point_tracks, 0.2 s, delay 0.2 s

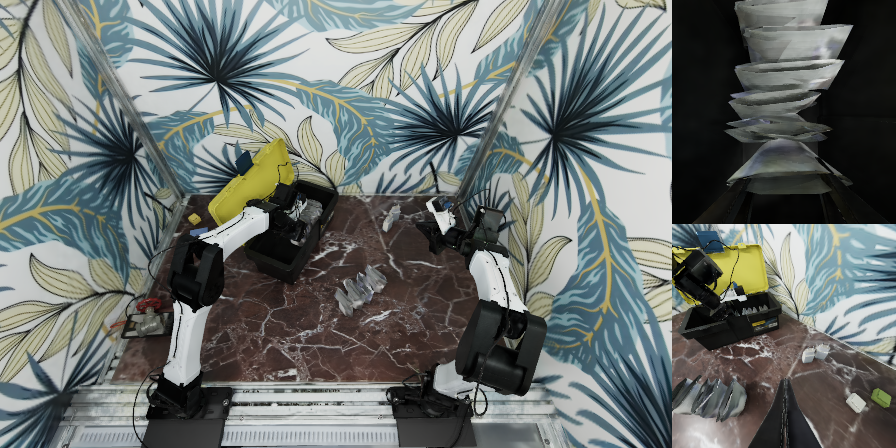R 237 5 841, -62 -30 72, 74 -52 42, 0. L -139 26 1017, 19 24 95, 91 33 -26, 57. Camera 894, 0 -62 -78
0: (459.2, 240.3, 0.754)
1: (417.8, 227.8, 0.837)
2: (422.2, 224.0, 0.845)
10: (282.8, 223.2, 0.903)
11: (305.2, 235.5, 1.007)
12: (285.6, 228.0, 1.027)

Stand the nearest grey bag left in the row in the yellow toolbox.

0: (459.2, 240.3, 0.754)
1: (417.7, 227.7, 0.836)
2: (422.1, 224.0, 0.845)
10: (284.7, 221.1, 0.910)
11: (305.0, 232.1, 1.016)
12: (289.7, 226.2, 1.032)
